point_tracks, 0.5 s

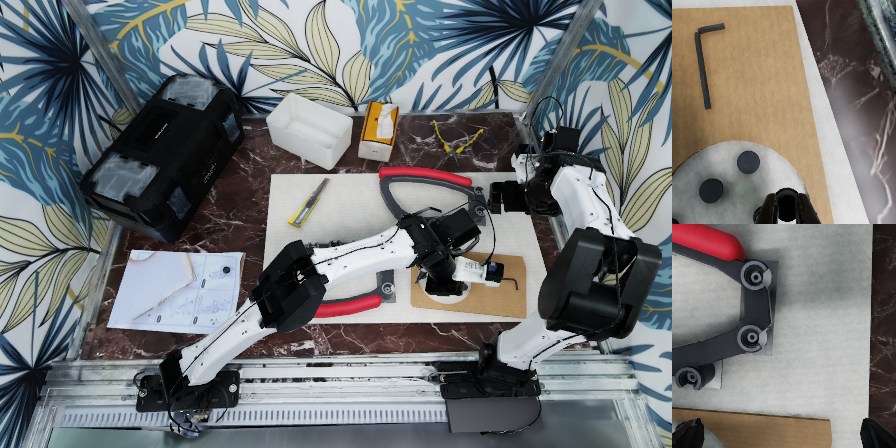R 395 -40 891, 0 19 98, 100 1 -1, 92. L 267 142 869, 54 55 64, -27 83 -49, 13. Camera 887, -1 -49 -87
0: (538.6, 191.7, 0.773)
1: (486.9, 205.9, 0.891)
2: (537.0, 206.5, 0.891)
10: (437.4, 262.2, 0.793)
11: (457.2, 295.8, 0.861)
12: (459.0, 282.2, 0.877)

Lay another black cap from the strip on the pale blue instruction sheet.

0: (538.5, 191.7, 0.773)
1: (486.8, 206.0, 0.891)
2: (537.0, 206.6, 0.891)
10: (391.8, 261.5, 0.763)
11: (417.9, 289.5, 0.839)
12: (417.5, 278.0, 0.853)
